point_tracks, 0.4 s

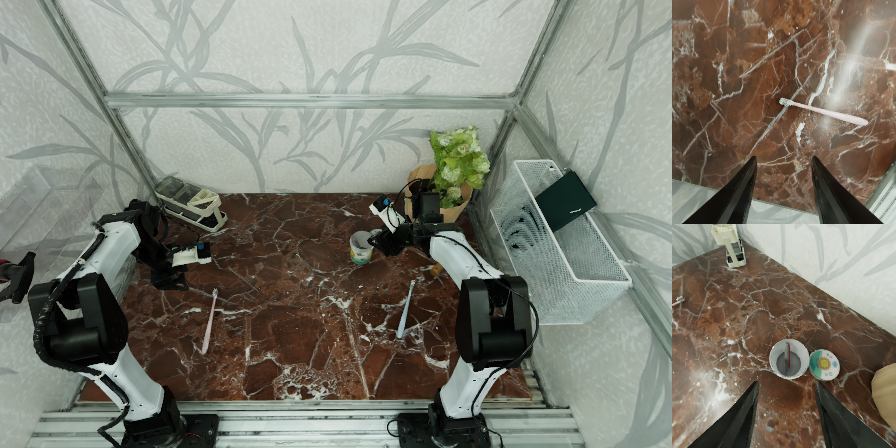R 117 31 919, -58 3 81, 67 -56 49, 56. L -403 143 878, 19 57 80, 31 73 -60, 56. Camera 887, 0 -64 -77
0: (411.4, 235.3, 0.821)
1: (369.6, 243.2, 0.900)
2: (386.3, 227.4, 0.938)
10: (155.1, 255.6, 0.783)
11: (184.1, 290.5, 0.855)
12: (183.1, 266.4, 0.901)

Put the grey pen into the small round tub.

done
